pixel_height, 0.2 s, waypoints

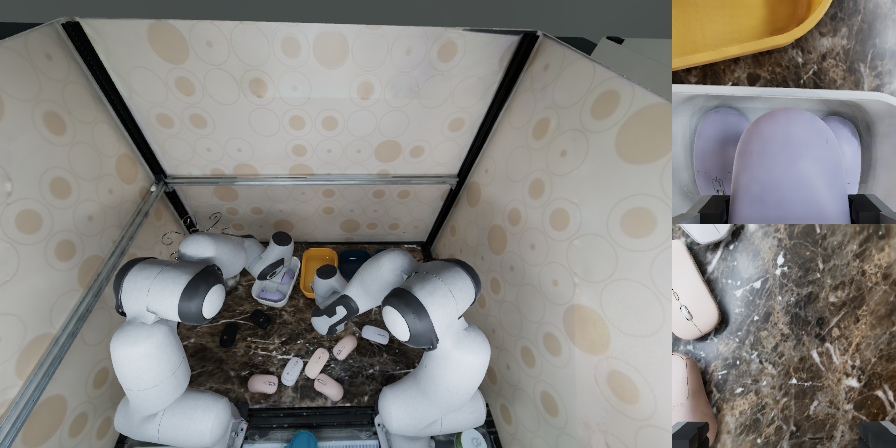R -4 1035 430, 2 100 -9, -47 9 88, 77. L -216 1010 588, -18 98 6, -20 2 -98, 57. Camera 1128, 2 75 66, 100 -3 0

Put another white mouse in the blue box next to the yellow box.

R325323095504486499501 L277272110498504503459
